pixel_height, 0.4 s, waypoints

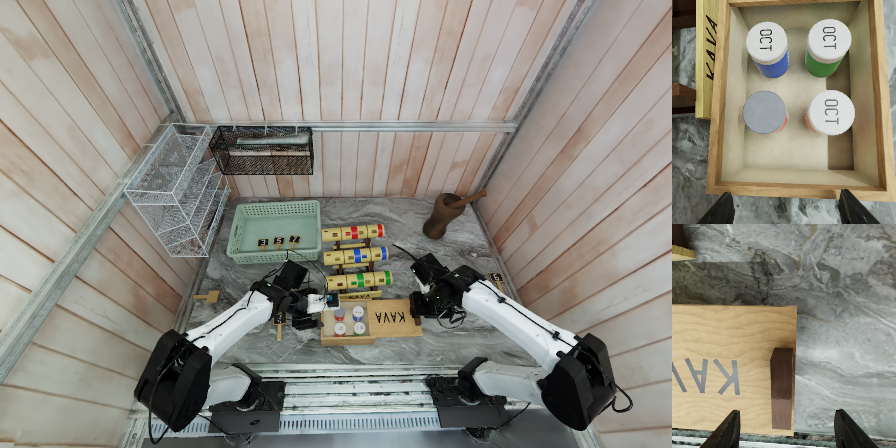R 254 795 315, -7 99 12, 100 7 2, 56. L -50 815 316, 55 83 8, 4 7 -100, 62. Camera 904, 0 77 63, 100 0 0

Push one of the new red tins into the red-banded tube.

R401306145518496505501 L329282171517500497501
